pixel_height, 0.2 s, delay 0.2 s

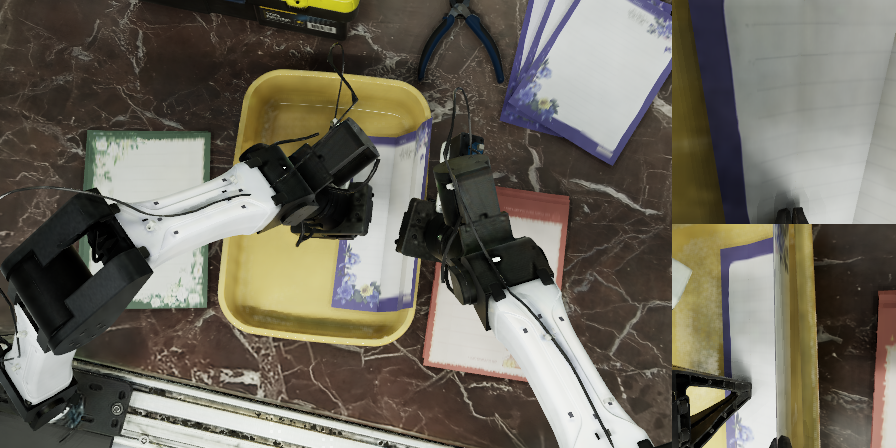R 101 978 213, -29 87 40, 92 36 -12, 0. L 28 1059 222, 43 90 -7, 90 -44 -9, 0. Camera 1078, 0 98 21, 100 0 0

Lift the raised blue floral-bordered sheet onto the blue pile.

R479203201503500526500 L312198117504499517546
